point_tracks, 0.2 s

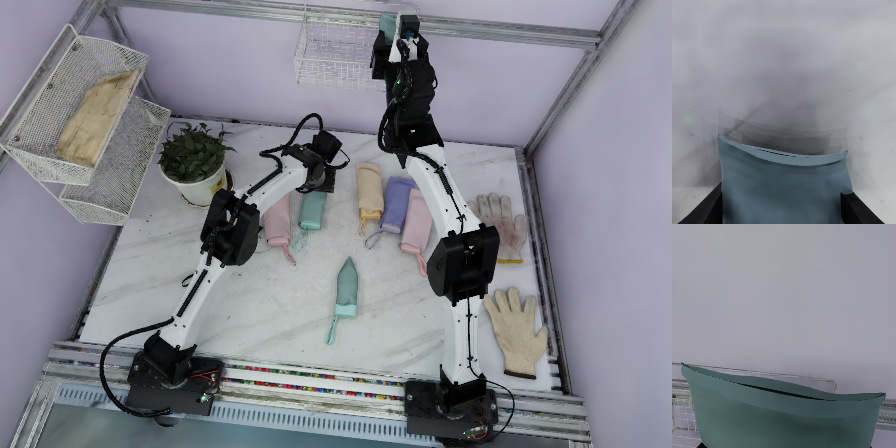R 120 -385 827, -4 -96 27, 100 -3 4, 53. L -56 -117 1174, 1 7 100, 99 11 -2, 58. Camera 991, 3 -48 -87
0: (400.8, 83.6, 0.795)
1: (378.0, 31.5, 0.826)
2: (414.0, 31.2, 0.829)
10: (313.6, 174.5, 1.054)
11: (329.9, 184.1, 1.173)
12: (302.7, 181.2, 1.175)

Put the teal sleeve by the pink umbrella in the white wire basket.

0: (398.1, 87.2, 0.813)
1: (378.1, 37.5, 0.848)
2: (408.2, 37.1, 0.851)
10: (313.9, 174.9, 1.054)
11: (327.2, 184.6, 1.173)
12: (305.9, 182.2, 1.174)
